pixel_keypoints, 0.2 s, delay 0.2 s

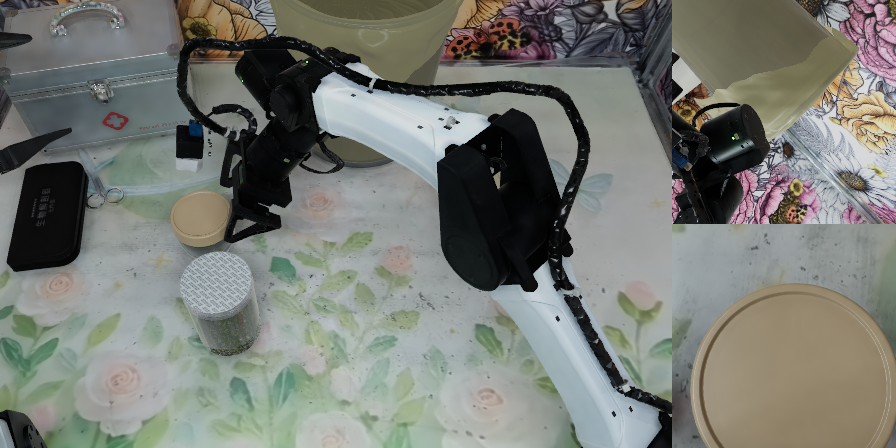R -140 -23 777, -61 58 54, -16 -75 64, 94. L -308 -141 606, 68 -38 62, -32 -92 -21, 94. Camera 704, 1 -58 -81

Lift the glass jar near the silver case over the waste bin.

R444396510395527517392429510 L107344500180215500227376500
